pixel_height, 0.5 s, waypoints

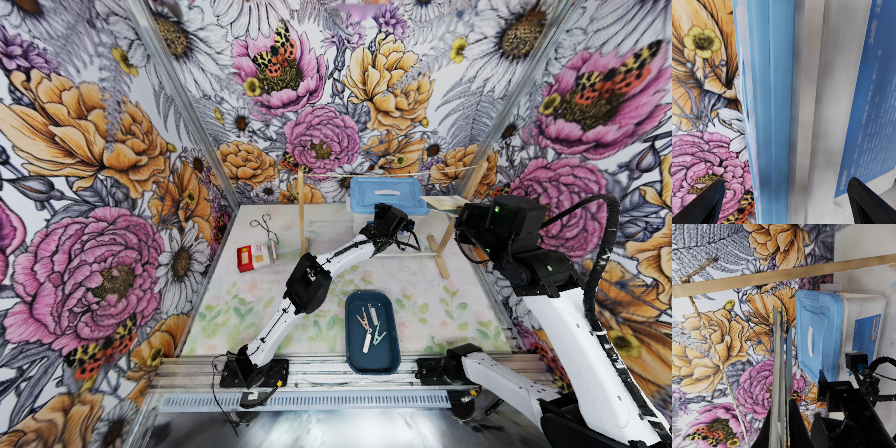R 339 402 391, 8 36 93, -9 93 -35, 8. L 183 616 576, 11 37 92, 1 93 -37, 89. Camera 795, 0 76 65, 100 0 0

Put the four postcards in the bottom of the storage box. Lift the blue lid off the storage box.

R461211394500500500492 L381217161499501502501
